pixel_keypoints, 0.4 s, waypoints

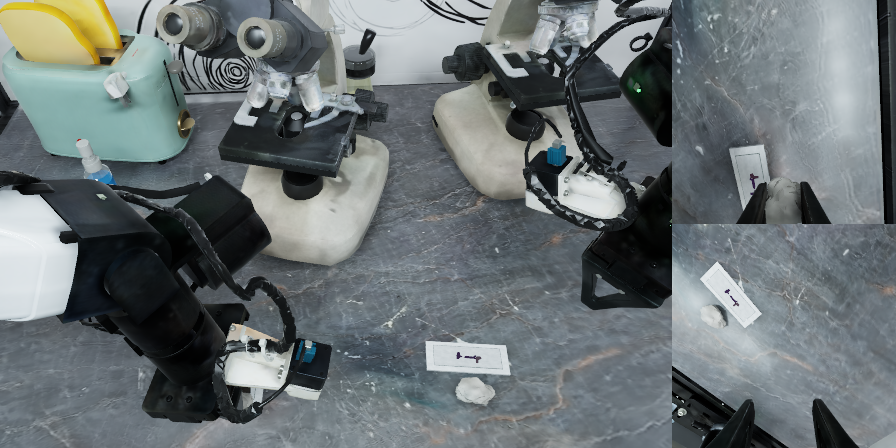R 253 55 494, -11 58 81, 68 -55 49, 46. L -98 169 507, 25 67 70, -15 74 -66, 22. Camera 553, -2 -66 -75

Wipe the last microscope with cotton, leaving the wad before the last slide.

R847470500753616502780558498 L332674522374791530383741520
